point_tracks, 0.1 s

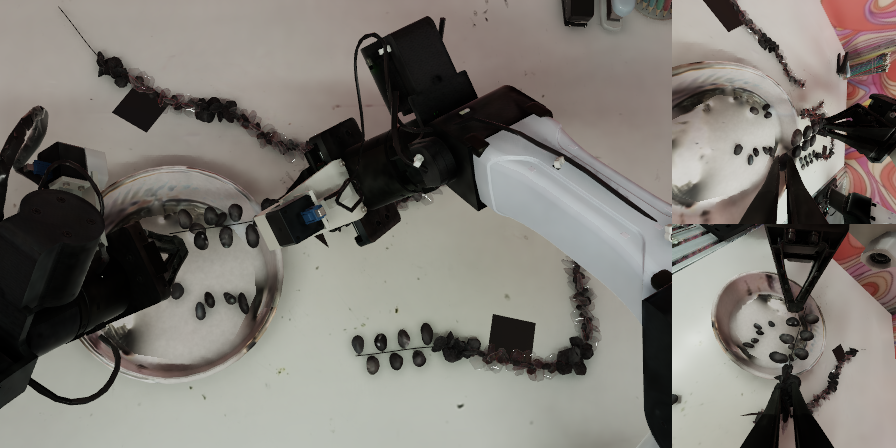R -46 -13 806, -78 30 55, -43 -90 -11, 10. L -145 23 779, 47 -27 84, 77 -33 -54, 6. Camera 853, 7 -35 -94
0: (392.8, 164.8, 0.740)
1: (293.2, 224.1, 0.808)
2: (279.0, 194.8, 0.804)
10: (73.6, 296.6, 0.679)
11: (181.6, 245.9, 0.772)
12: (162.0, 255.0, 0.786)

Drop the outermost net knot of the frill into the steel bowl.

0: (392.7, 164.8, 0.739)
1: (290.9, 219.3, 0.807)
2: (281.4, 199.6, 0.805)
10: (74.2, 304.3, 0.679)
11: (179.9, 253.7, 0.774)
12: (164.6, 260.6, 0.785)
